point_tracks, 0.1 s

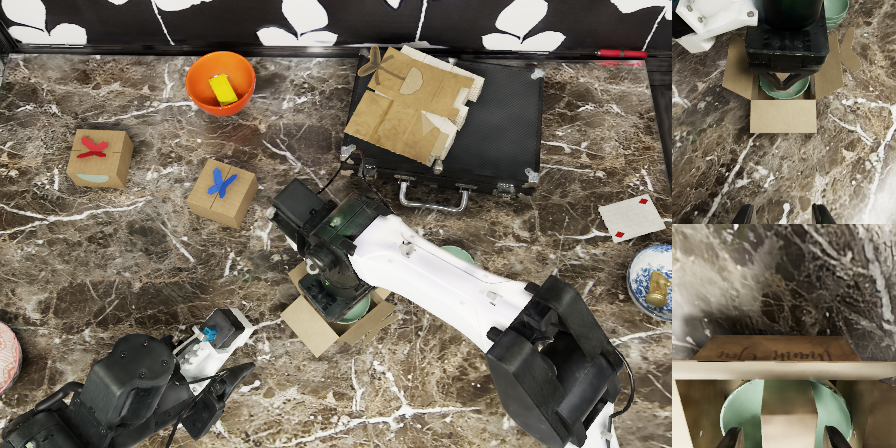R 8 97 922, -2 36 93, 76 -61 25, 40. L -118 161 788, 58 -20 79, 66 68 -32, 30. Camera 939, -2 -40 -92
0: (344.9, 268.8, 0.810)
1: (325.5, 308.0, 0.915)
2: (358.3, 280.6, 0.930)
10: (154.5, 401.7, 0.693)
11: (248.7, 376.1, 0.780)
12: (223.0, 344.6, 0.795)

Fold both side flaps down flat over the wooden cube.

0: (352.2, 261.7, 0.748)
1: (321.6, 304.3, 0.852)
2: (366.2, 267.1, 0.871)
10: (154.5, 401.8, 0.693)
11: (248.8, 376.3, 0.780)
12: (223.0, 344.6, 0.796)
